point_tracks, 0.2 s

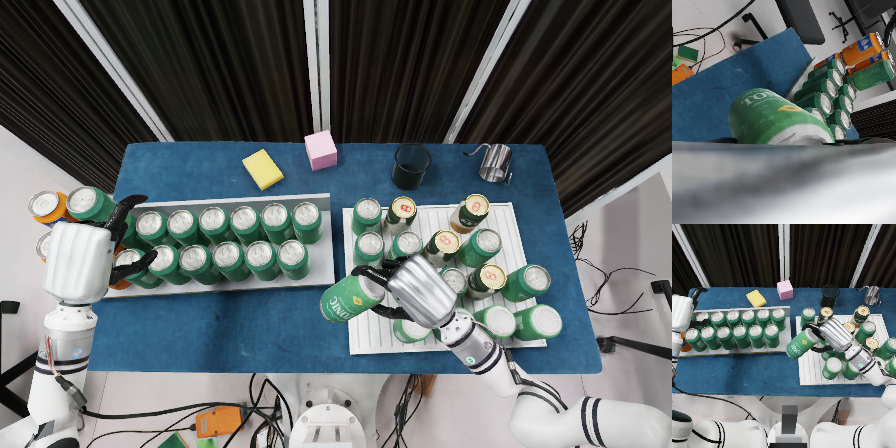R 52 110 605, -85 21 49, -44 -79 -43, 69, tips -27 82 134, -36 138 143, -42 84 99, -60 84 95, -65 80 62. L -296 8 557, 57 -34 75, 11 -87 -48, 89, tips 19 74 139, 30 152 143, 34 83 89, 46 79 72, 62 74 65. Camera 861, 0 -38 -93
0: (436.6, 279.8, 0.547)
1: (376.9, 307.4, 0.624)
2: (355.6, 269.8, 0.586)
3: (-0.027, 0.082, 0.134)
4: (-0.036, 0.138, 0.143)
5: (-0.042, 0.084, 0.099)
6: (-0.060, 0.084, 0.095)
7: (-0.065, 0.080, 0.062)
10: (56.6, 261.4, 0.467)
11: (140.5, 197.2, 0.531)
12: (150.3, 258.3, 0.583)
13: (0.019, 0.074, 0.139)
14: (0.030, 0.152, 0.143)
15: (0.034, 0.083, 0.089)
16: (0.046, 0.079, 0.072)
17: (0.062, 0.074, 0.065)

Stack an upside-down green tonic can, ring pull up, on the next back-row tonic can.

0: (435.9, 270.5, 0.550)
1: (365.5, 289.5, 0.601)
2: (358.1, 270.4, 0.582)
3: (-0.027, 0.081, 0.134)
4: (-0.036, 0.139, 0.143)
10: (67.4, 273.9, 0.467)
11: (150.3, 204.8, 0.516)
12: (163.6, 266.7, 0.579)
13: (0.019, 0.075, 0.139)
14: (0.030, 0.151, 0.143)
